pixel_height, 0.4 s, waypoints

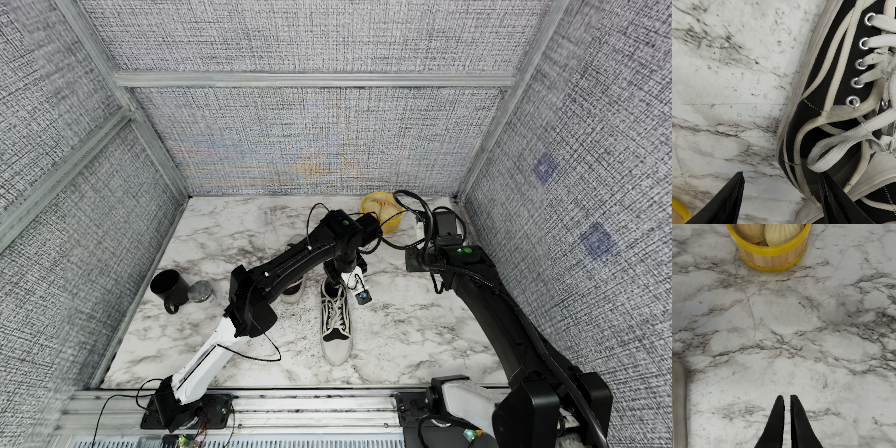R 221 619 393, -3 83 56, 100 1 4, 3. L 29 696 365, 5 100 1, -89 5 -44, 54. Camera 800, 0 77 64, 100 0 0

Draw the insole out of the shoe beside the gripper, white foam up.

R406266166480503499499 L340297121498517507517
